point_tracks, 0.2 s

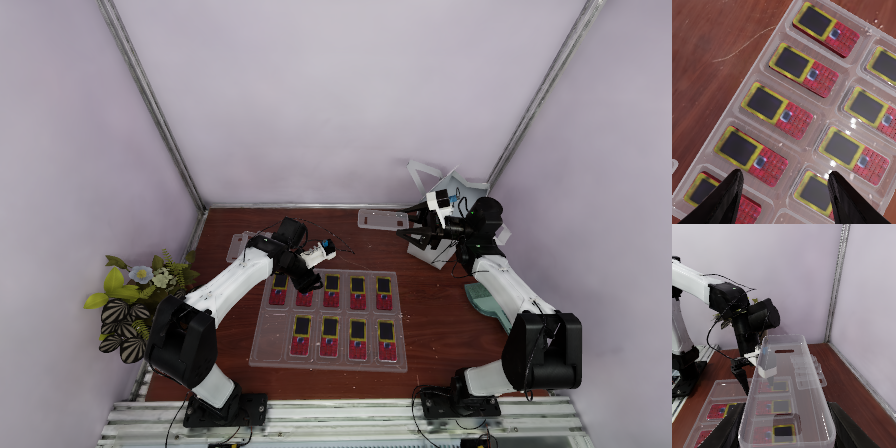R 165 -2 725, -99 -11 5, 12 -76 64, 55. L -63 155 846, 45 41 79, 46 65 -61, 62. Camera 903, 3 -65 -76
0: (450.5, 228.2, 0.718)
1: (402.4, 234.7, 0.701)
2: (401.5, 212.2, 0.749)
10: (290.9, 264.4, 0.751)
11: (320.6, 287.9, 0.821)
12: (308.9, 266.5, 0.870)

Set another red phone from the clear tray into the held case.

0: (463.6, 227.1, 0.682)
1: (412.4, 225.6, 0.680)
2: (412.1, 215.3, 0.702)
10: (303.0, 268.1, 0.751)
11: (332.5, 285.6, 0.832)
12: (316.5, 266.3, 0.874)
